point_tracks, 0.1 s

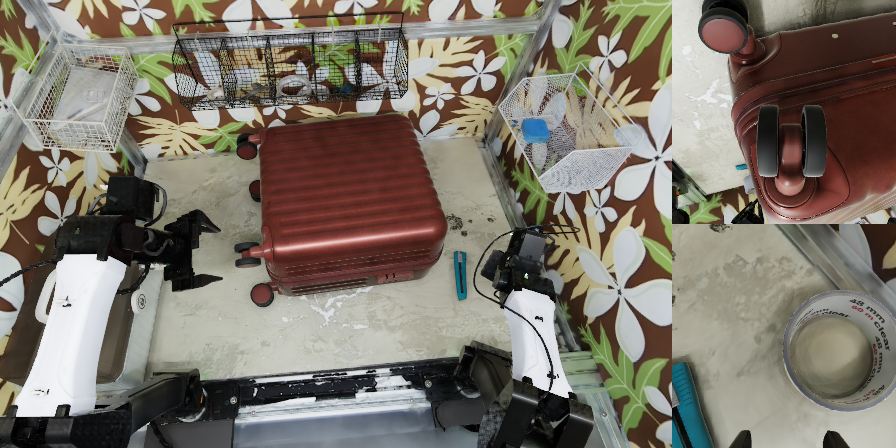R 400 105 851, 35 -1 94, 83 47 -31, 31. L -236 59 703, 49 17 85, -12 -96 26, 90. Camera 888, -2 -53 -85
0: (511.0, 275.8, 0.739)
1: (495.3, 263.0, 0.859)
2: (516.4, 274.0, 0.843)
10: (158.9, 247.1, 0.601)
11: (214.1, 227.3, 0.718)
12: (216.0, 282.6, 0.689)

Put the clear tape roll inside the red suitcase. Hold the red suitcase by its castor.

0: (511.0, 275.9, 0.739)
1: (495.1, 263.0, 0.859)
2: (516.5, 274.0, 0.843)
10: (158.8, 246.5, 0.601)
11: (213.2, 226.1, 0.719)
12: (215.9, 281.8, 0.690)
